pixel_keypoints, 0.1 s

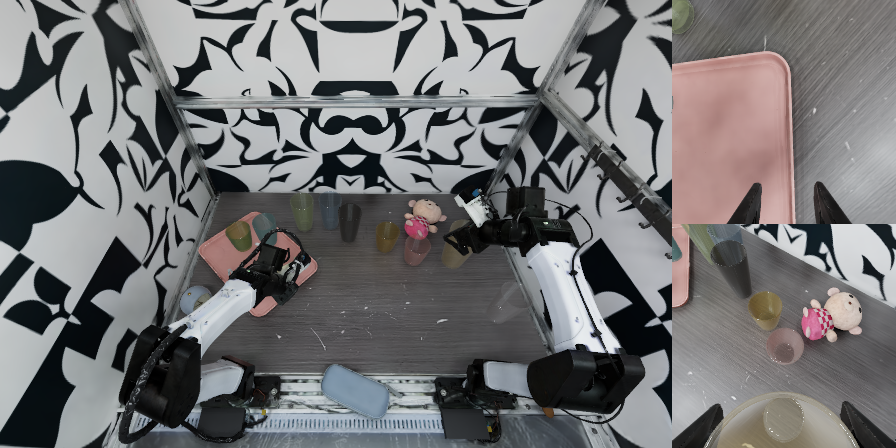R 324 17 777, -38 -2 92, 82 -47 33, 80. L -144 183 891, 19 21 96, 68 68 -28, 37. Camera 896, 0 -63 -78

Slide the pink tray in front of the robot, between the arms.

R665510502611523497633498501 L438588511458596514448579509
